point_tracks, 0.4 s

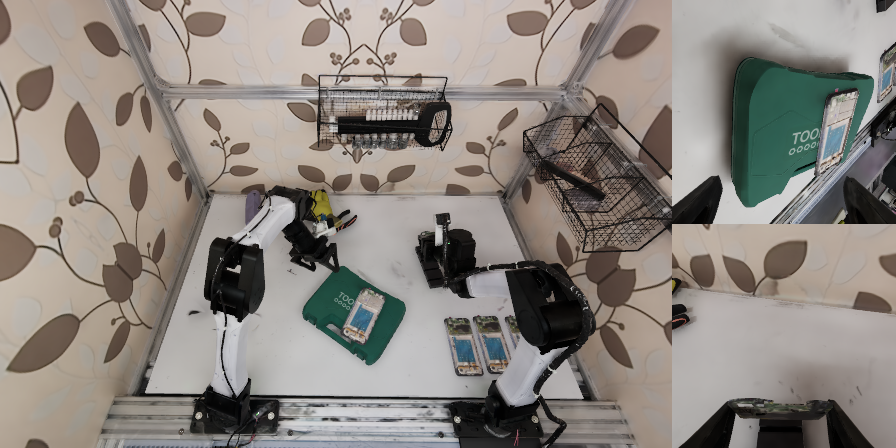R 291 40 1001, -13 -44 89, 99 -12 9, 63. L -34 119 903, 49 73 48, 74 -6 -67, 85. Camera 899, -1 -63 -77
0: (448.4, 257.7, 0.894)
1: (418.0, 238.6, 0.997)
2: (444.2, 235.3, 1.005)
10: (300.1, 236.4, 0.846)
11: (338.0, 267.7, 0.868)
12: (310.8, 266.8, 0.939)

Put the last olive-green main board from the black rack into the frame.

0: (430.8, 253.0, 0.840)
1: (405.6, 250.7, 0.960)
2: (432.1, 250.6, 0.960)
10: (300.1, 236.4, 0.846)
11: (337.9, 267.7, 0.869)
12: (310.9, 266.8, 0.938)
